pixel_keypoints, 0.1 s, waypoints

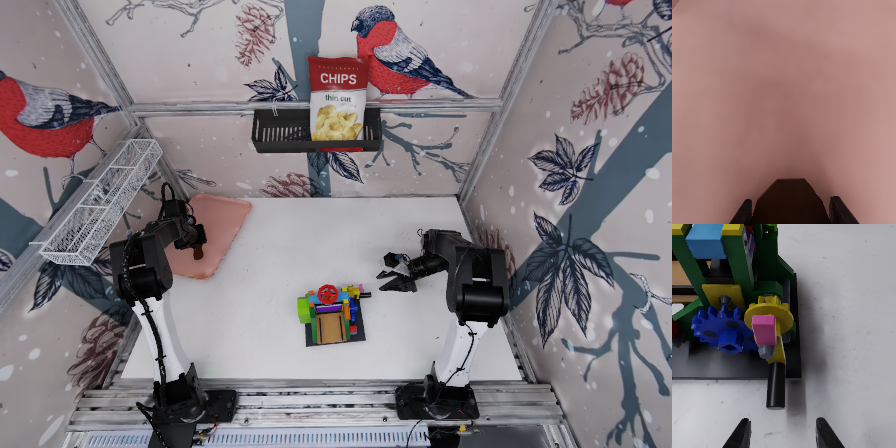R 139 176 876, -84 41 35, -11 -76 64, 32. L -517 60 1085, -16 20 97, 94 -28 21, 42. Camera 881, -1 -64 -77

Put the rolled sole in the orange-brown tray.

R583567499548601497544574503 L351517503364523498359526507
